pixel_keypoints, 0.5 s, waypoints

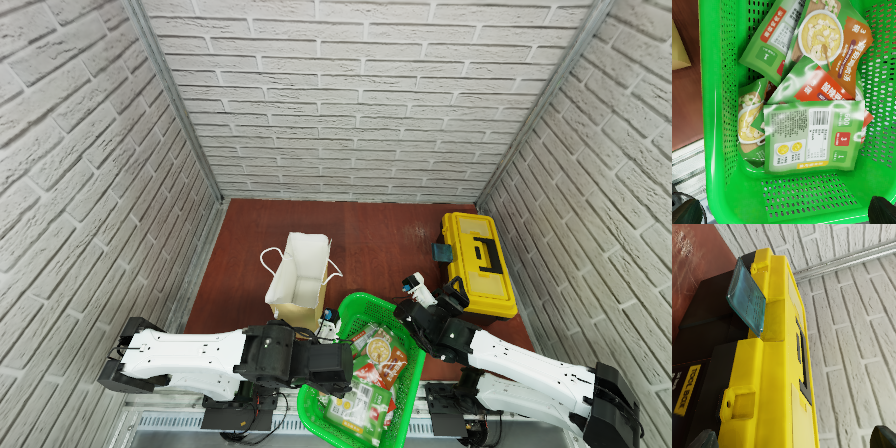R 310 174 750, 52 -56 65, 34 -56 -76, 77. L -19 319 604, 32 45 83, 89 16 -43, 88. Camera 890, 2 -63 -78

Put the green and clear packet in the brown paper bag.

R600645499601602495622584503 L499744663526775630486745613
